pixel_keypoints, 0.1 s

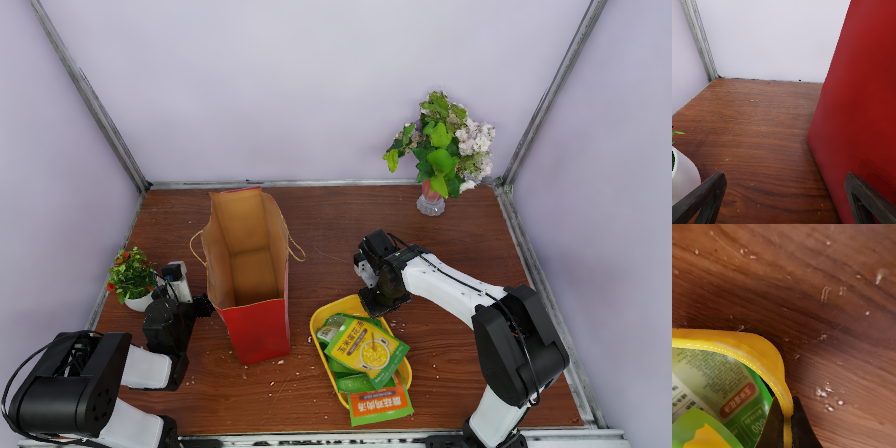R 92 199 894, -16 54 83, 88 -30 36, 8. L -334 132 905, -4 -61 79, 100 -7 -1, 93. Camera 886, -1 -62 -78

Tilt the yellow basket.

R564606484546636491554633484
